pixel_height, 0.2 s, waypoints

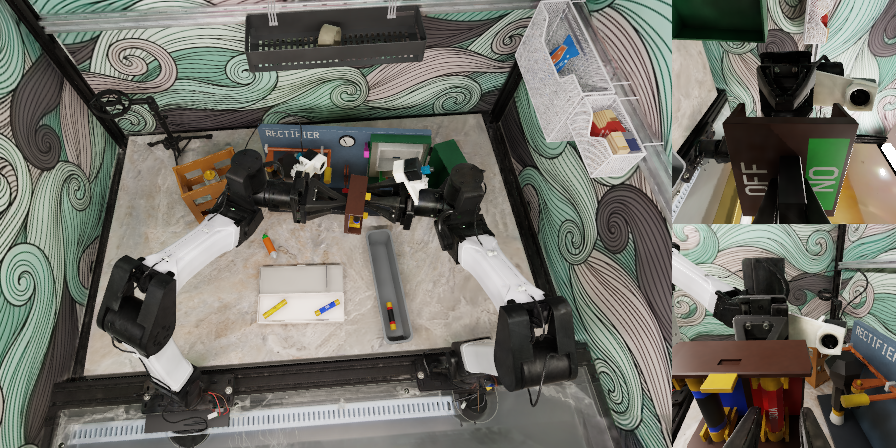R 58 700 422, -99 2 15, 15 7 99, 25. L -2 696 403, 99 1 -15, 2 -100 3, 13. Camera 992, -1 89 46, 100 1 0

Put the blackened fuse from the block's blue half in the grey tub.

R372210294502500503501 L338203294499500500487
